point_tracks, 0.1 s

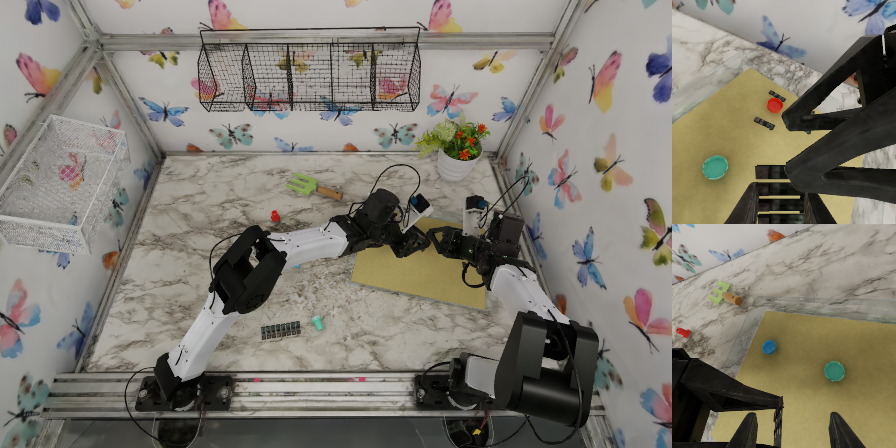R 257 25 881, -43 -29 85, 87 12 48, 45. L 216 40 900, 87 15 47, 29 61 -74, 31. Camera 878, 0 -57 -82
0: (477.8, 251.7, 0.779)
1: (430.4, 232.8, 0.866)
2: (449.8, 235.7, 0.897)
10: (383.5, 233.0, 0.844)
11: (426.9, 246.5, 0.881)
12: (417.5, 233.4, 0.919)

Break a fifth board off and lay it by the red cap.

0: (476.8, 251.1, 0.776)
1: (429.1, 231.9, 0.861)
2: (448.5, 234.6, 0.894)
10: (383.5, 233.0, 0.844)
11: (425.8, 245.1, 0.885)
12: (418.4, 234.7, 0.915)
